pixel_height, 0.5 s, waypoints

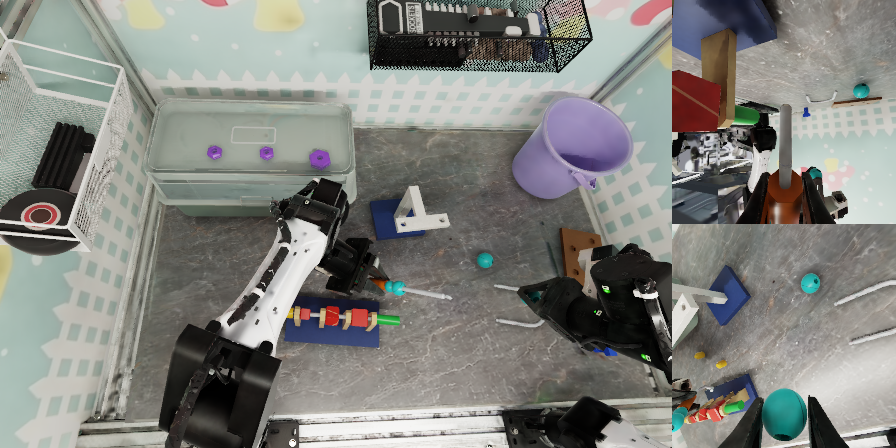R 367 536 109, -17 88 44, 79 39 -47, 30. L 122 604 144, 77 58 -28, 39 -8 92, 18. Camera 750, 6 91 40, 100 -7 0

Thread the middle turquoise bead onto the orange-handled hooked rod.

R512307242492492515470 L380285146500500500482
